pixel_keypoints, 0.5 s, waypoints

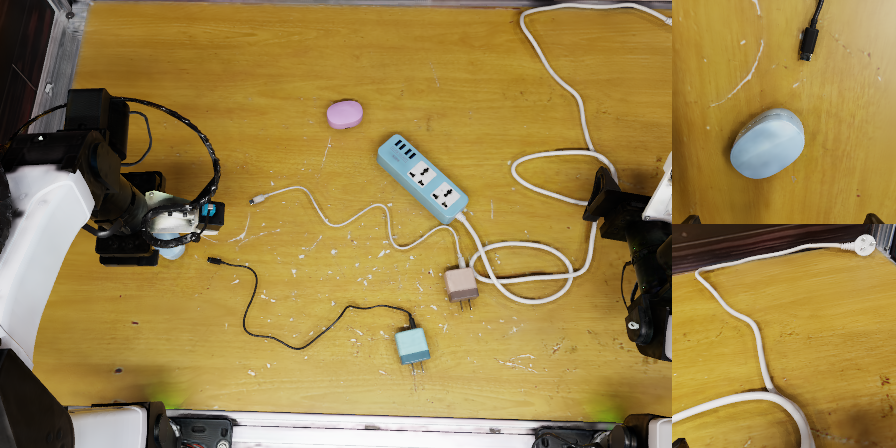R 424 -61 763, 13 -78 61, 99 17 0, 95. L -250 11 731, 2 28 96, 1 96 -28, 73. Camera 793, -1 -33 -95

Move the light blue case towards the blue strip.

L281473496311569492320475497
